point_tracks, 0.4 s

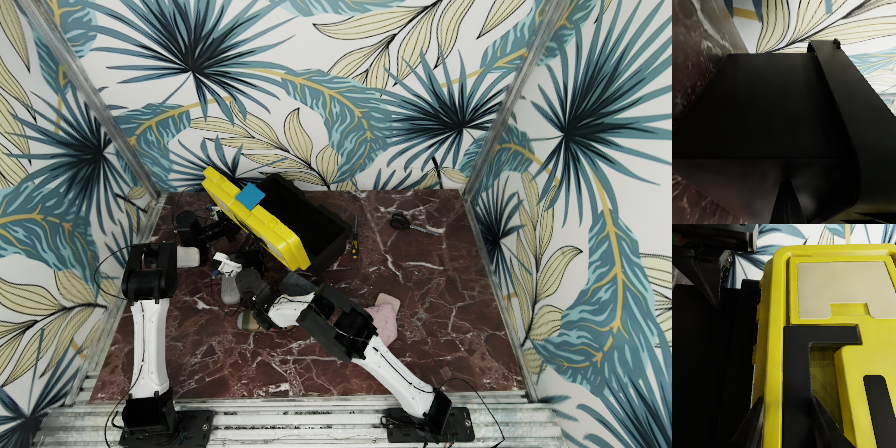R -229 39 925, -10 -84 54, -10 -53 -84, 33. L -283 -21 1076, 88 -37 29, 0 -62 -79, 0. Camera 925, 0 -60 -80
0: (252.7, 277.5, 0.861)
1: (257.1, 242.4, 0.947)
2: (251.1, 233.1, 0.902)
10: (212.5, 231.7, 1.041)
11: (248.4, 215.7, 1.068)
12: (249.6, 219.6, 1.084)

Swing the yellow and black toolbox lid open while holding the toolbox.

0: (252.4, 278.7, 0.863)
1: (257.3, 245.0, 0.957)
2: (249.2, 232.6, 0.896)
10: (212.5, 231.6, 1.040)
11: (248.3, 215.3, 1.068)
12: (249.5, 219.2, 1.083)
